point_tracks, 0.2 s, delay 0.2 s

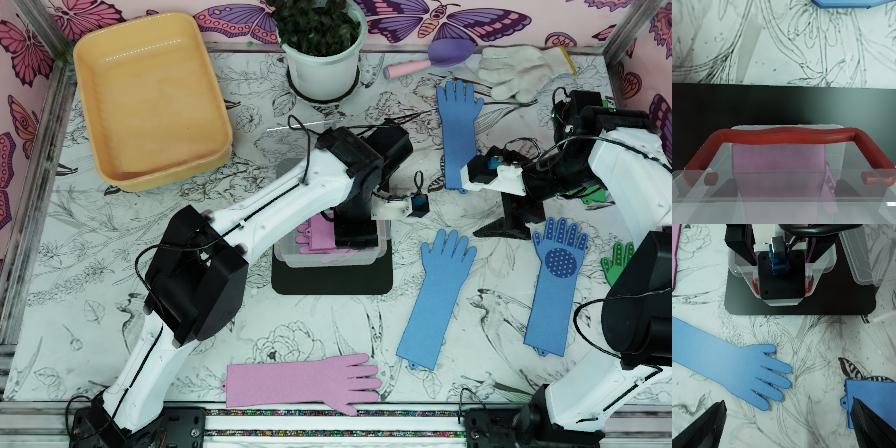R 228 -31 809, -65 30 70, -3 -93 37, 91. L 36 5 877, 9 37 92, 4 93 -38, 71. Camera 864, 1 -38 -93
0: (549.1, 177.5, 0.726)
1: (483.1, 237.2, 0.789)
2: (473.9, 174.1, 0.830)
10: (353.2, 198.0, 0.766)
11: (358.6, 252.1, 0.859)
12: (355.6, 203.1, 0.894)

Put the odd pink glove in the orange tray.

0: (549.2, 177.4, 0.725)
1: (483.1, 237.4, 0.788)
2: (473.8, 173.8, 0.830)
10: (350.3, 189.2, 0.737)
11: (359.0, 245.2, 0.831)
12: (356.0, 195.6, 0.865)
